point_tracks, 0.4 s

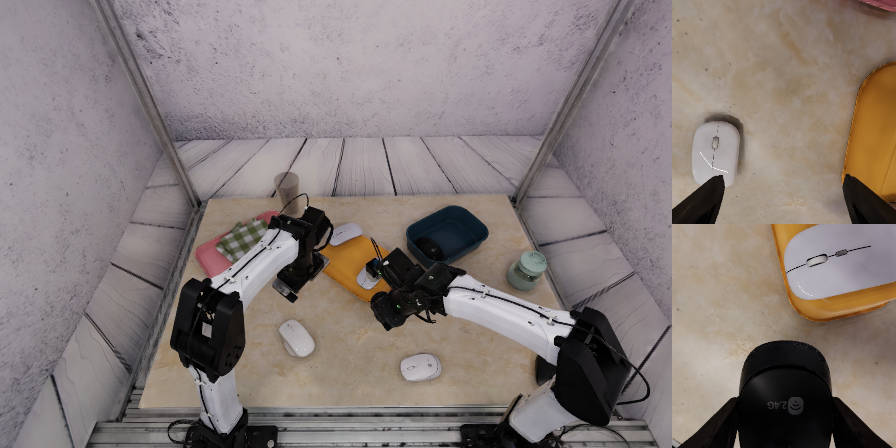R 130 206 839, -20 38 91, 80 -47 37, 61. L -85 153 883, -2 55 83, 63 -64 44, 85. Camera 885, -1 -66 -75
0: (407.9, 299.5, 0.731)
1: (376.5, 317.6, 0.825)
2: (401.2, 299.0, 0.854)
10: (299.8, 262.2, 0.783)
11: (316.3, 269.3, 0.906)
12: (289.1, 298.5, 0.860)

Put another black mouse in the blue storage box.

0: (417.2, 272.6, 0.746)
1: (393.0, 290.6, 0.846)
2: (404.8, 281.5, 0.861)
10: (300.1, 294.2, 0.760)
11: (313.8, 294.9, 0.886)
12: (281.7, 321.9, 0.844)
